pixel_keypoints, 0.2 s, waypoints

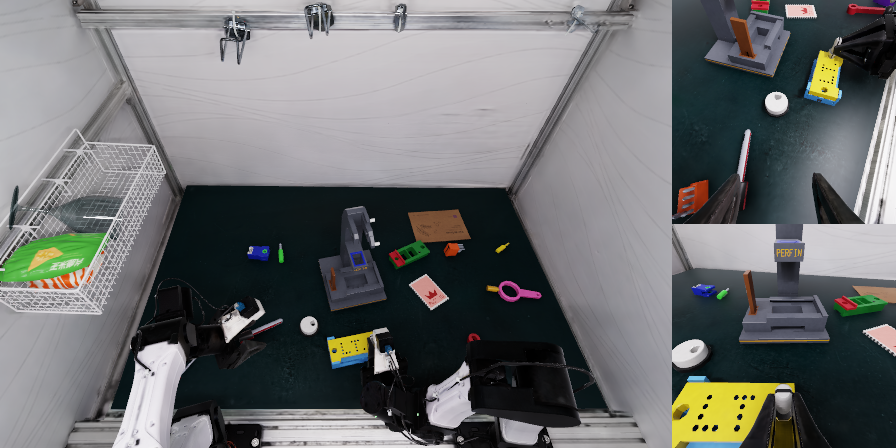R 88 281 835, -22 -55 80, 97 -17 15, 11. L -178 243 776, 66 13 74, 49 67 -56, 59. Camera 877, 1 -64 -77

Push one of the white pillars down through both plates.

R553749509532681509541677507 L369672502426690498413640503
